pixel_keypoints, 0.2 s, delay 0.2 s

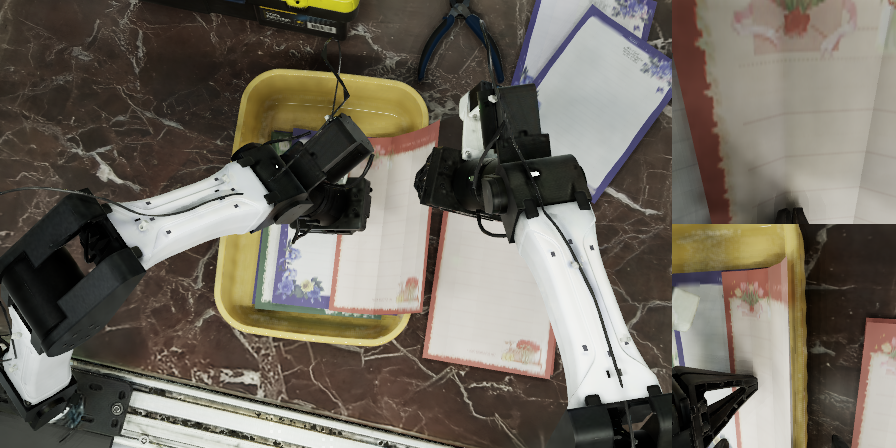R 122 -47 973, -36 -5 93, 91 20 36, 46. L 30 -6 1078, 47 22 85, 88 1 -48, 0. Camera 1078, 0 -21 -98

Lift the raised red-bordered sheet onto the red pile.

R619466539549460538600476535 L476469512523504513509504512
